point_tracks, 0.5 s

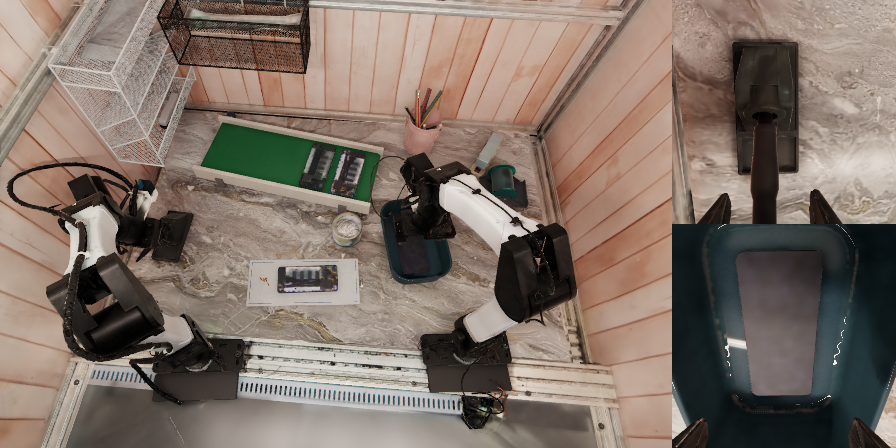R 200 34 935, 0 47 88, 100 -8 4, 86. L -439 28 927, 6 16 98, 99 12 -8, 47. Camera 942, 0 -46 -89
0: (429.2, 213.4, 0.830)
1: (397.0, 240.0, 0.933)
2: (440.4, 236.4, 0.938)
10: (122.9, 228.2, 0.809)
11: (166.3, 237.5, 0.925)
12: (139.6, 234.2, 0.930)

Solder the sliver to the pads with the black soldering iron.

0: (429.2, 213.4, 0.830)
1: (396.9, 240.0, 0.933)
2: (440.6, 236.3, 0.938)
10: (126.7, 229.2, 0.830)
11: (168.2, 236.9, 0.947)
12: (141.7, 233.6, 0.951)
